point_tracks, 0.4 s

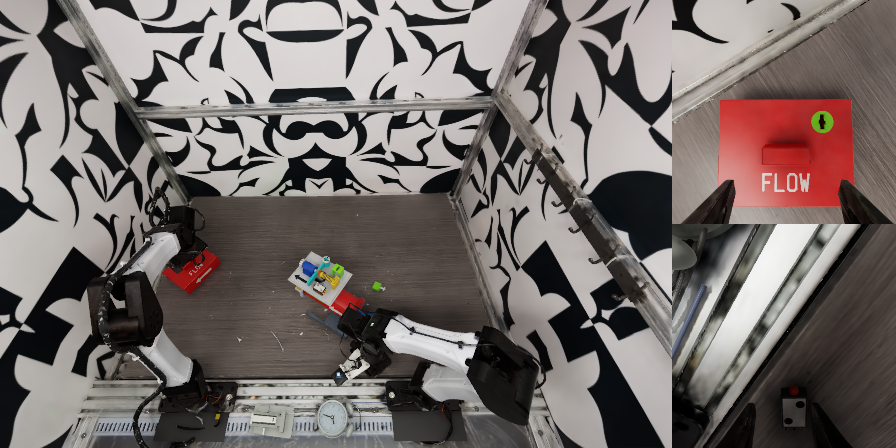R 84 394 823, -8 70 71, -57 -62 54, 37. L -492 109 965, -40 34 85, 54 -67 52, 71. Camera 921, -2 -62 -78
0: (373.2, 347.8, 0.738)
1: (372.5, 374.0, 0.808)
2: (359.8, 356.2, 0.839)
10: (184.4, 247.4, 0.863)
11: (196.8, 247.6, 0.988)
12: (174.5, 267.7, 0.941)

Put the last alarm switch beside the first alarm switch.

0: (372.3, 347.4, 0.750)
1: (370.7, 372.5, 0.822)
2: (357.9, 355.0, 0.852)
10: (184.5, 247.4, 0.863)
11: (196.9, 247.5, 0.989)
12: (174.4, 267.8, 0.941)
